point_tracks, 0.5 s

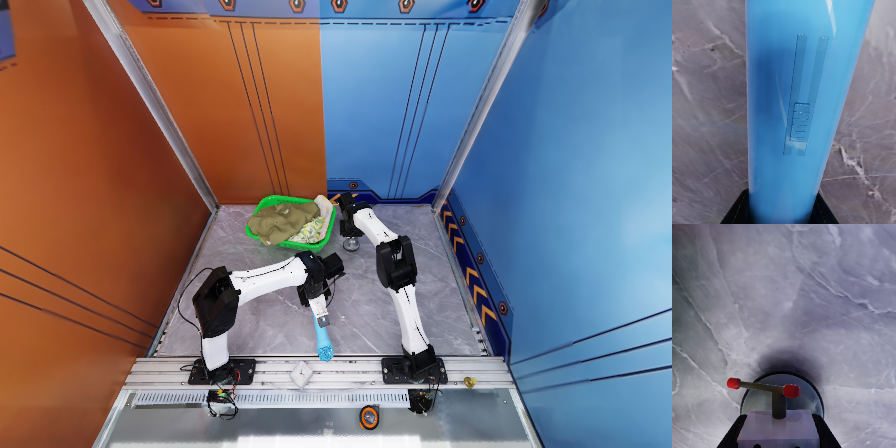R 67 42 1031, 1 34 94, 100 -3 0, 37. L -75 275 835, -3 65 76, -94 25 -25, 33. Camera 892, -1 -65 -76
0: (352.8, 224.1, 0.919)
1: (344.8, 233.6, 1.032)
2: (357.8, 233.3, 1.031)
10: (313.4, 286.2, 0.743)
11: (307.7, 303.8, 0.828)
12: (322.0, 298.8, 0.841)

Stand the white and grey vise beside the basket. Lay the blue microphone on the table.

0: (352.7, 223.8, 0.941)
1: (347.0, 231.6, 1.056)
2: (355.6, 231.4, 1.055)
10: (321.2, 293.0, 0.778)
11: (317.9, 307.5, 0.868)
12: (327.9, 306.5, 0.870)
